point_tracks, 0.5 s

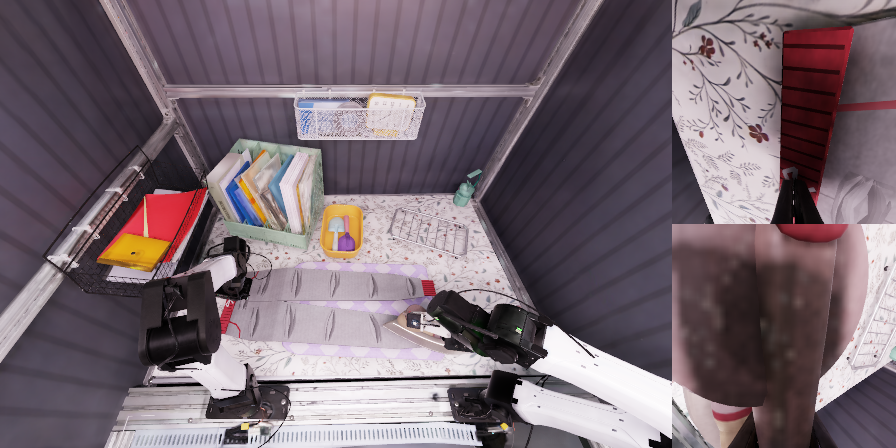R 282 242 636, 6 17 98, 9 -98 16, 24. L -339 232 804, -38 56 73, 92 28 27, 0. Camera 798, 0 -63 -78
0: (467.7, 330.4, 0.518)
1: (446.0, 327.6, 0.633)
2: (446.4, 309.5, 0.640)
10: (234.2, 281.0, 0.716)
11: (234.3, 296.3, 0.807)
12: (227.9, 295.1, 0.801)

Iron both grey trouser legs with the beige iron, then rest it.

0: (460.5, 340.1, 0.544)
1: (442.7, 337.7, 0.655)
2: (442.2, 329.5, 0.661)
10: (235.7, 284.8, 0.719)
11: (236.2, 300.6, 0.808)
12: (229.8, 299.5, 0.803)
